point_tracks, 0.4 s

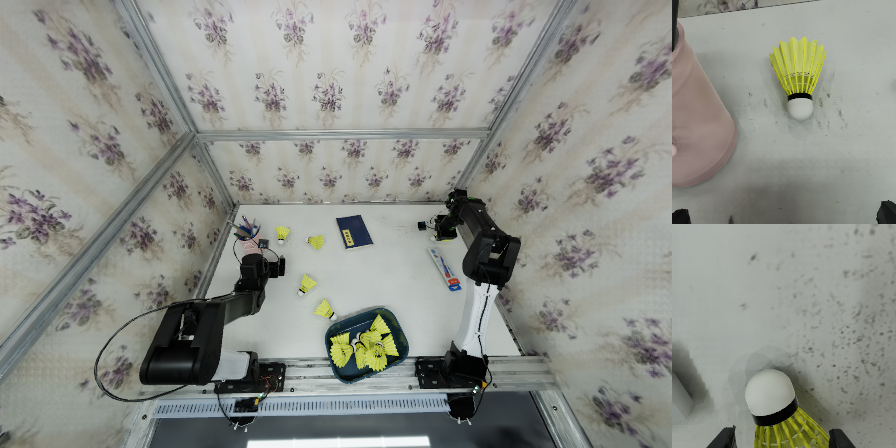R 455 46 939, 1 45 89, 5 -89 45, 43. L -260 130 823, -4 -37 93, 99 7 7, 89. Camera 791, 1 -65 -76
0: (451.1, 221.8, 0.832)
1: (439.3, 240.8, 0.925)
2: (436.9, 227.9, 0.953)
10: (260.4, 275.6, 0.711)
11: (283.5, 258.0, 0.827)
12: (255.0, 256.4, 0.819)

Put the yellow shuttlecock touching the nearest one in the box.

0: (448.3, 225.0, 0.851)
1: (437.4, 243.8, 0.942)
2: (435.0, 231.2, 0.971)
